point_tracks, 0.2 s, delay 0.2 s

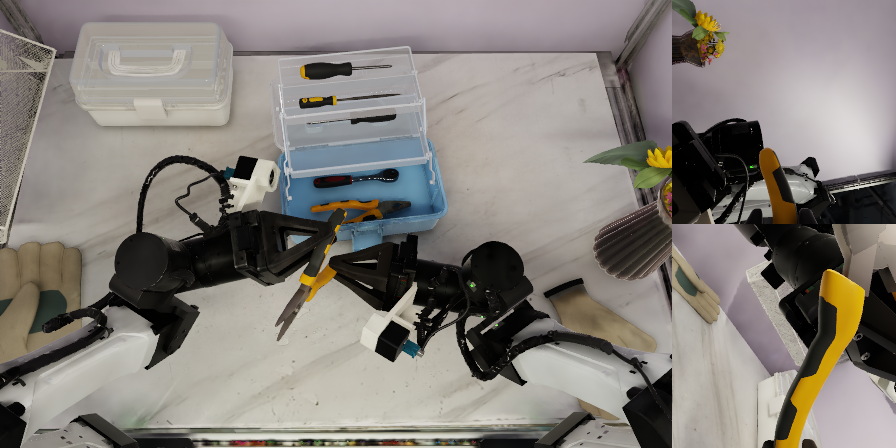R 5 55 677, -98 -17 4, 10 -74 -66, 12. L -15 12 603, 97 -23 -13, -19 -29 -94, 13. Camera 855, 0 -41 -91
0: (434.8, 285.0, 0.671)
1: (338.6, 276.7, 0.687)
2: (341.3, 259.0, 0.666)
10: (221.7, 258.4, 0.619)
11: (319.1, 230.9, 0.588)
12: (325.5, 238.8, 0.618)

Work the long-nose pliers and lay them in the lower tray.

0: (439.0, 272.1, 0.657)
1: (341.2, 262.9, 0.674)
2: (342.0, 252.8, 0.659)
10: (219.4, 258.2, 0.613)
11: (320.5, 231.7, 0.596)
12: (323.5, 237.8, 0.614)
